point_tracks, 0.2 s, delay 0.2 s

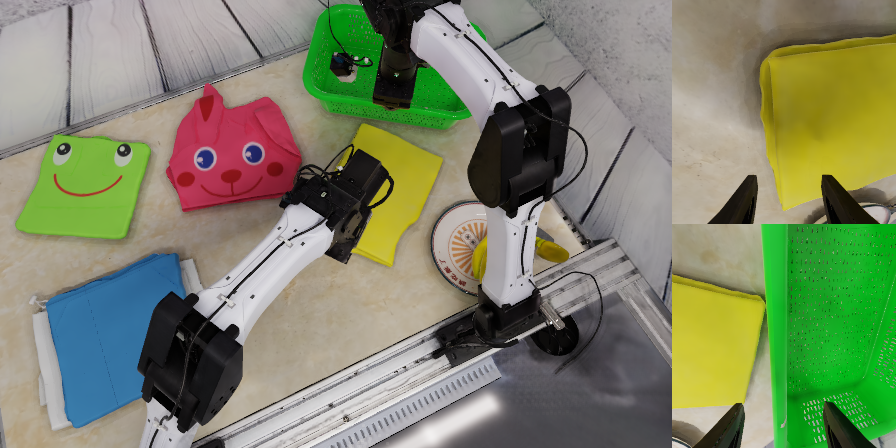R 108 -252 816, 4 13 99, 19 -98 12, 55. L 19 20 798, 12 17 98, 46 -88 10, 46. Camera 809, 0 -38 -93
0: (399.7, 59.1, 0.697)
1: (389.5, 109.9, 0.812)
2: (396.2, 72.9, 0.821)
10: (338.6, 223.9, 0.680)
11: (354.1, 219.3, 0.801)
12: (337.9, 250.9, 0.794)

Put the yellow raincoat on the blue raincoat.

0: (396.7, 62.0, 0.708)
1: (388.6, 112.2, 0.822)
2: (395.0, 75.5, 0.831)
10: (340.5, 225.0, 0.687)
11: (354.6, 220.1, 0.808)
12: (339.0, 251.3, 0.802)
